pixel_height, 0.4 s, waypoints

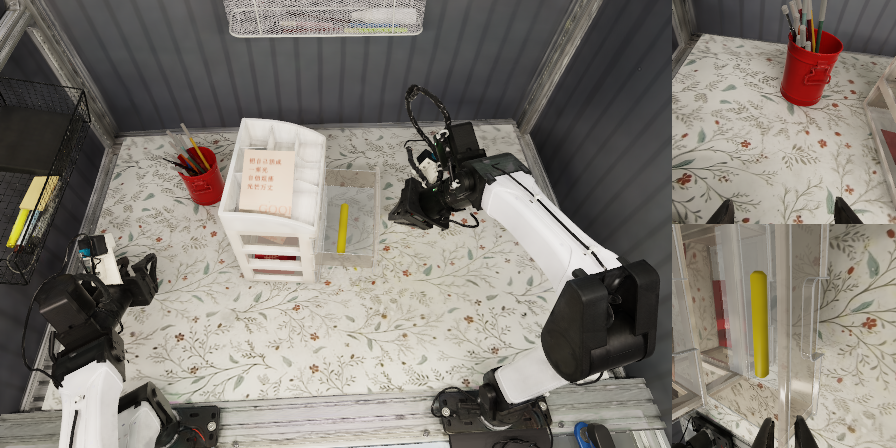R 119 672 434, -56 80 19, 81 58 -7, 9. L -380 707 354, 2 39 92, 99 -13 3, 56. Camera 851, 0 85 53, 100 0 0

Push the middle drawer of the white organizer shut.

R399226150506499520499 L127287097484503508501
